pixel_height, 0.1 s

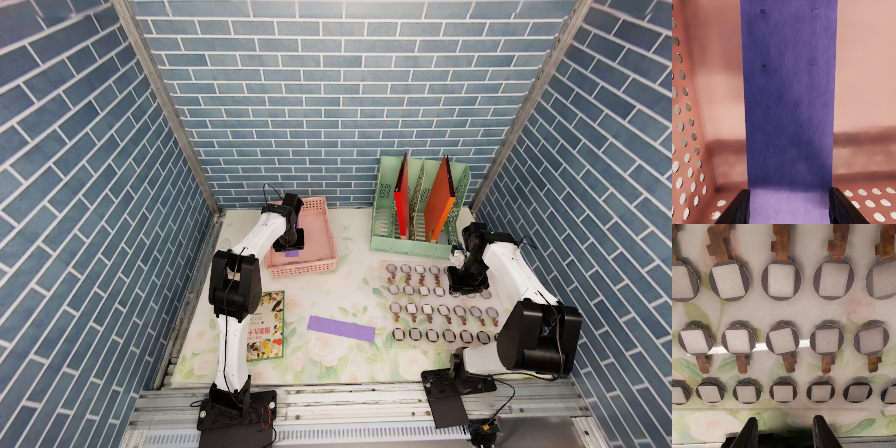R 380 757 400, -1 100 -1, 100 1 -5, 33. L -150 786 582, -1 97 25, 99 -1 10, 47. Camera 891, 1 75 66, 100 -1 0

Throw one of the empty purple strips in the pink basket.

R458292133500500500499 L292255057500497502496
